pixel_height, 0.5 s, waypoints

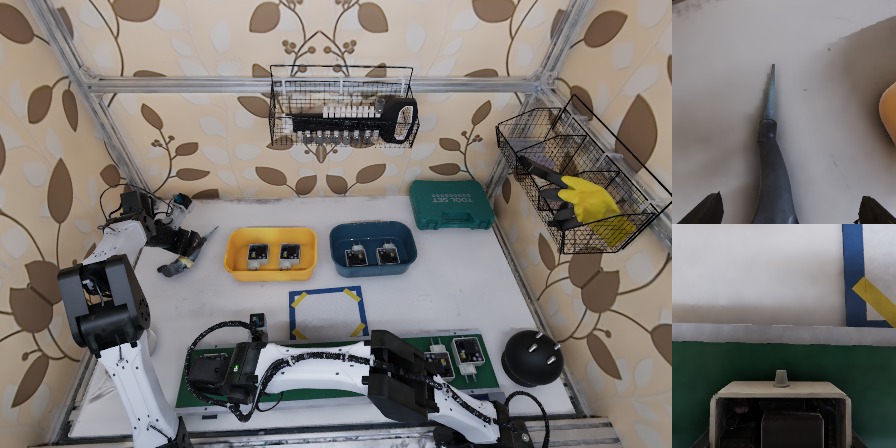R -147 806 275, -3 87 48, 100 -1 7, 59. L -397 777 609, 25 79 55, 92 -2 -40, 75. Camera 867, 1 76 65, 100 -2 0

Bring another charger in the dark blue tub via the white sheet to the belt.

R263364072500500503515 L189239089499500501501
